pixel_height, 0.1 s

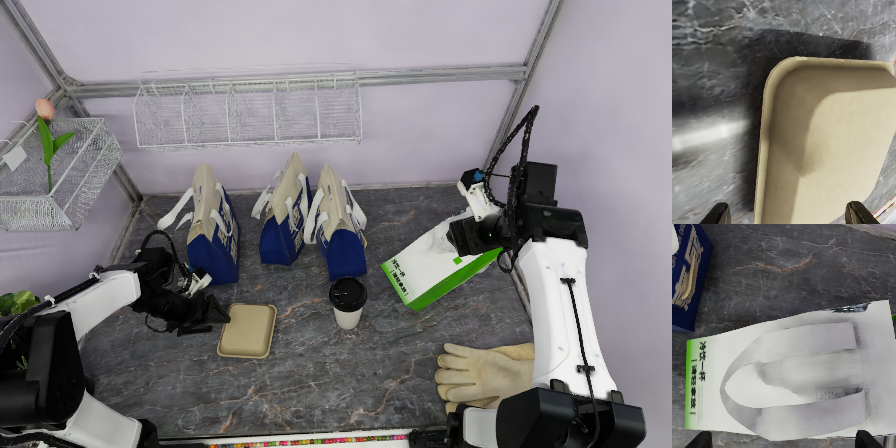R 258 554 440, -16 78 61, 95 -5 31, 70. L -295 764 342, 56 83 4, 82 -56 7, 61. Camera 824, -1 77 64, 100 2 0

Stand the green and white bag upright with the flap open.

R473223261494492499495 L215323060500500500501
